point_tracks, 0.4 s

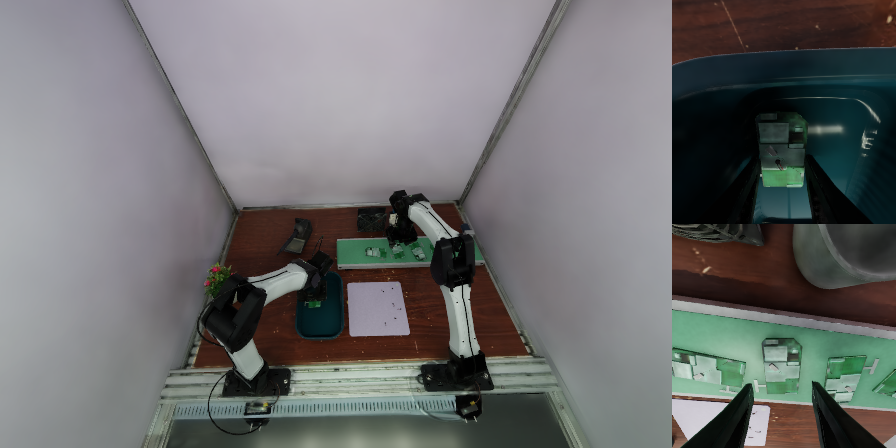R 258 83 996, 3 62 78, 99 -15 7, 55. L -81 273 909, 2 54 84, 100 -3 -1, 43. Camera 898, -3 -64 -77
0: (404.0, 226.1, 0.902)
1: (389.7, 245.5, 0.993)
2: (407.4, 242.7, 0.999)
10: (310.9, 286.4, 0.808)
11: (322.9, 296.4, 0.909)
12: (306.1, 296.8, 0.909)

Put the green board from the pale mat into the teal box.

0: (404.0, 226.1, 0.902)
1: (389.6, 245.6, 0.993)
2: (407.6, 242.7, 0.999)
10: (311.3, 287.0, 0.816)
11: (322.6, 297.1, 0.917)
12: (306.5, 297.5, 0.917)
